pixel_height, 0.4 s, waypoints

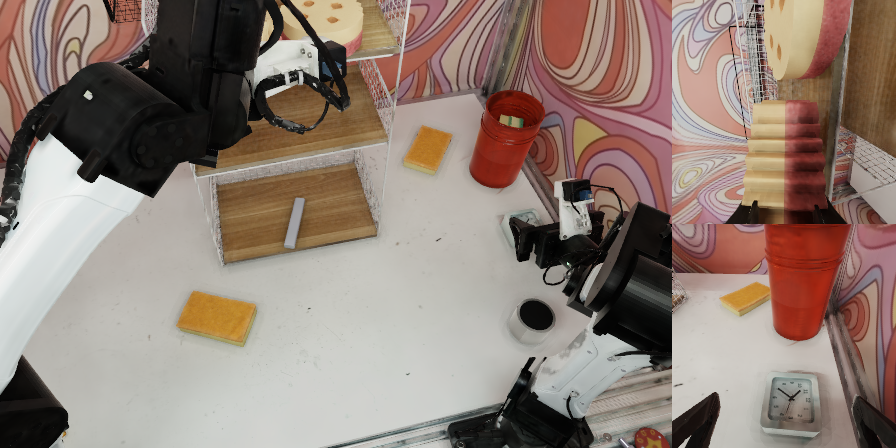R 352 701 524, -22 35 91, 97 1 24, 95. L -114 320 475, -8 31 95, 2 95 -31, 28. Camera 789, 0 81 59, 100 1 0

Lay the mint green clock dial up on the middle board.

R543223083498503500501 L226036475503497502472
